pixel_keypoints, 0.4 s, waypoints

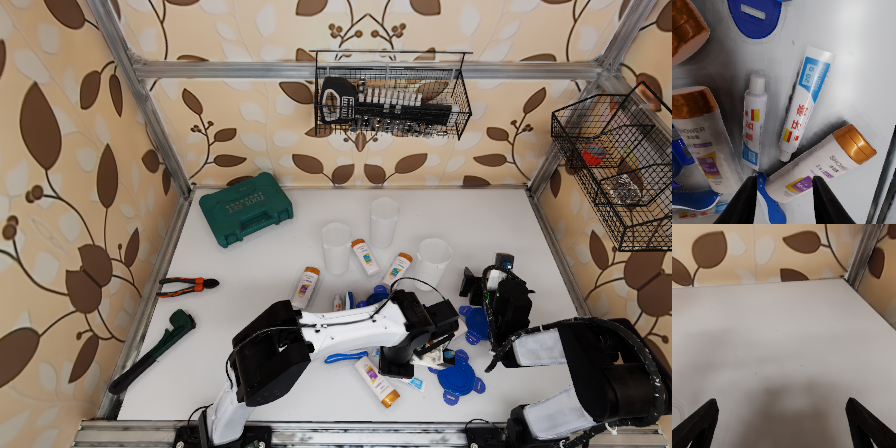R 380 126 931, 14 -52 85, 99 11 -9, 94. L 123 304 810, -1 60 80, -12 80 -60, 40. Camera 887, -1 -63 -78

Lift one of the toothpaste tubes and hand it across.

R661624500 L580691494568738495575703489
